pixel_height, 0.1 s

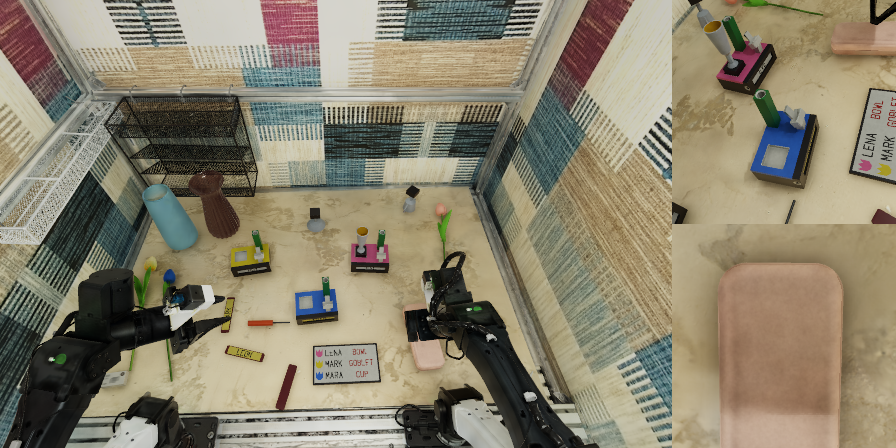R 214 788 323, -4 94 35, 99 0 11, 92. L -223 602 276, 77 46 44, 38 23 -90, 36. Camera 887, -1 78 62, 100 1 0

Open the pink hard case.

R431327095498501499500 L221310286500500500499
